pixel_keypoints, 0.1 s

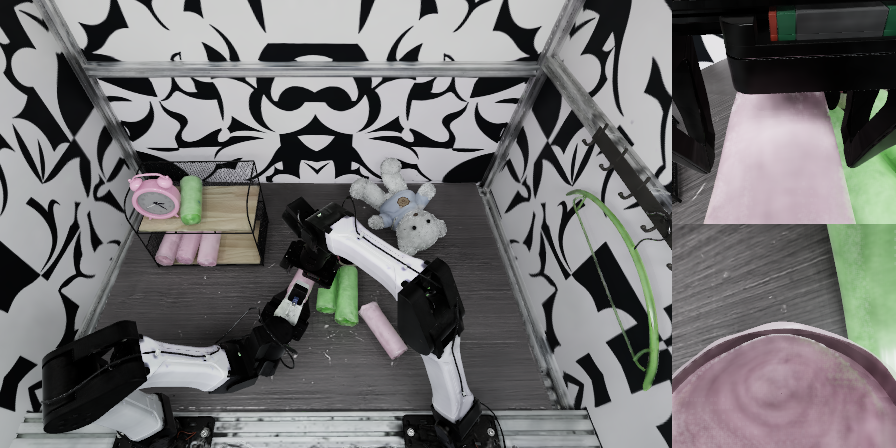R -75 127 888, -25 54 81, 90 43 0, 74. L -93 168 857, 27 -57 78, 89 46 2, 40. Camera 899, 2 -62 -79

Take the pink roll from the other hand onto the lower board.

R479544503450566502488592502 L441665498465605495458600497
